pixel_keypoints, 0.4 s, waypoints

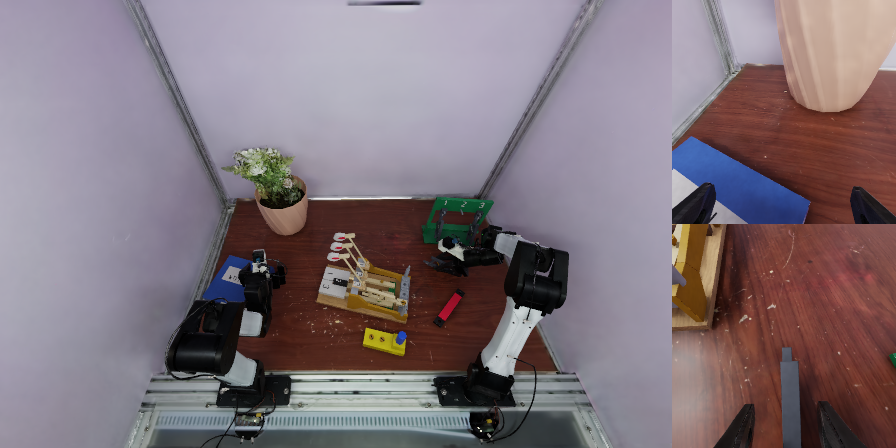R 374 142 967, -74 24 63, 29 -73 62, 41. L -247 139 917, -18 -54 82, 98 -8 16, 86. Camera 884, -1 -64 -77

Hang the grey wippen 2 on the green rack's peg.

R644540459606563456607539467 L427600500444558500412563500
